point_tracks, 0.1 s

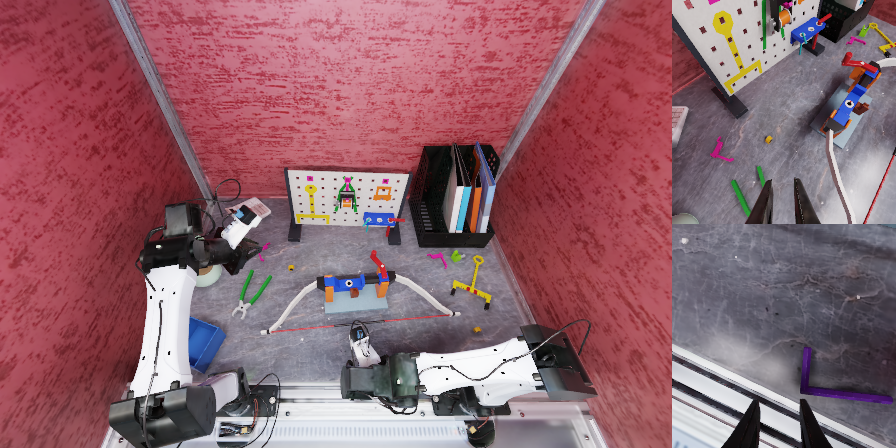R 70 386 736, -24 32 92, 90 -27 33, 27. L -202 60 703, 54 -1 84, 70 56 -45, 17. Camera 879, 2 -63 -77
0: (380.1, 379.5, 0.626)
1: (354.7, 375.0, 0.728)
2: (370.4, 367.0, 0.744)
10: (211.7, 252.2, 0.602)
11: (259.7, 252.2, 0.694)
12: (251.3, 243.4, 0.711)

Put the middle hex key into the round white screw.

0: (382.7, 382.4, 0.634)
1: (360.1, 374.1, 0.742)
2: (376.4, 367.2, 0.754)
10: (211.8, 252.2, 0.602)
11: (259.6, 252.1, 0.695)
12: (251.4, 243.5, 0.711)
